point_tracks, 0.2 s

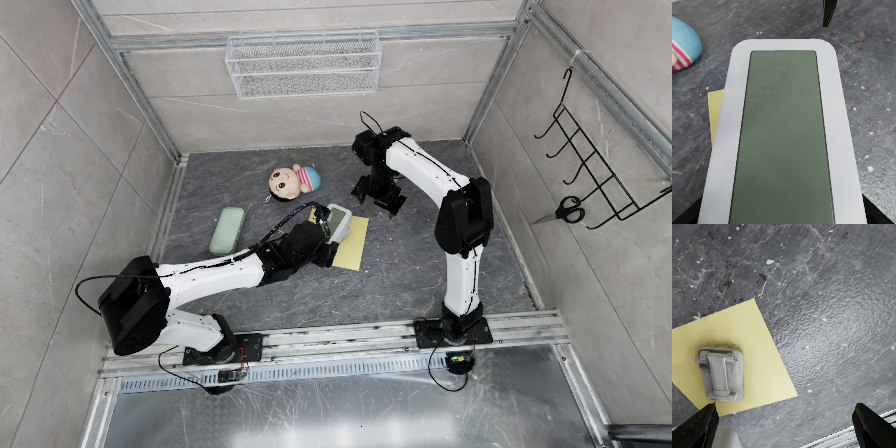R 119 -46 899, 1 56 83, 85 43 -30, 91. L -35 45 859, 37 -21 91, 88 39 -27, 74. Camera 871, 0 -54 -84
0: (381.2, 180.5, 0.800)
1: (360.1, 200.6, 0.916)
2: (393.9, 216.5, 0.882)
10: (303.4, 253.0, 0.751)
11: (338.3, 247.1, 0.847)
12: (308.7, 233.6, 0.872)

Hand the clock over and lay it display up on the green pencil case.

0: (390.2, 179.9, 0.798)
1: (368.2, 200.2, 0.915)
2: (402.7, 215.4, 0.881)
10: (286.5, 254.3, 0.757)
11: (315.5, 245.0, 0.861)
12: (299.0, 237.9, 0.874)
